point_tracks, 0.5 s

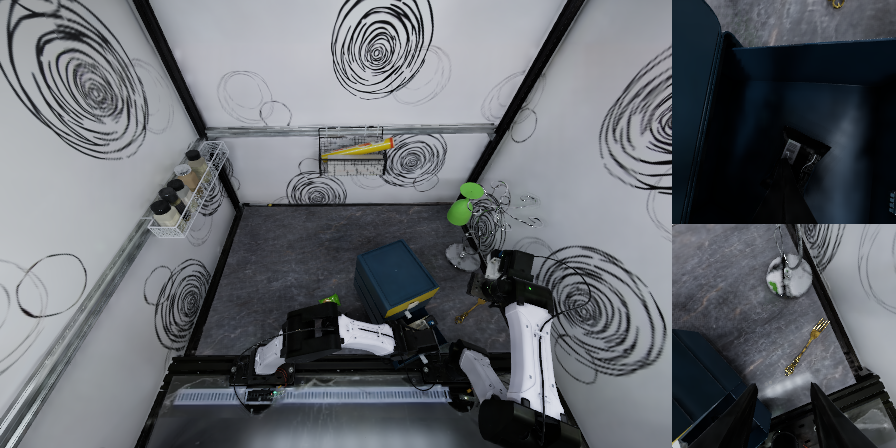R 451 201 736, 18 21 96, 93 29 -24, 55. L 240 375 809, 35 20 91, 50 78 -37, 0. Camera 893, 0 -65 -76
0: (498.3, 290.4, 0.621)
1: (467.1, 283.8, 0.745)
2: (492.9, 292.3, 0.727)
10: (402.1, 341.7, 0.700)
11: (407.2, 335.4, 0.806)
12: (403.7, 329.9, 0.813)

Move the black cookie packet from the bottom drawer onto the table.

0: (498.3, 290.3, 0.621)
1: (467.1, 283.8, 0.745)
2: (492.8, 292.2, 0.728)
10: (405.5, 341.9, 0.697)
11: (409.0, 341.1, 0.799)
12: (404.7, 335.9, 0.809)
